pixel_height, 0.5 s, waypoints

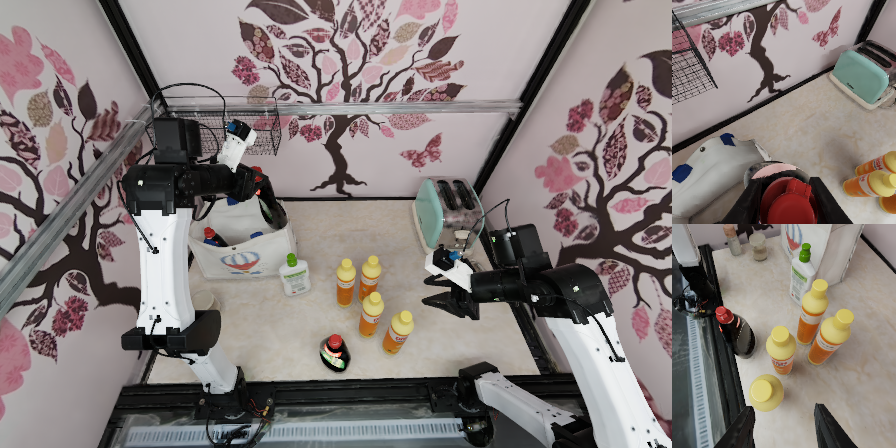R 200 533 262, -72 65 23, 31 1 95, 44. L -179 403 479, 46 54 70, 84 0 -55, 32. Camera 856, 0 76 64, 100 0 0

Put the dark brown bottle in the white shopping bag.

R429291322499499500501 L243172452506497504468
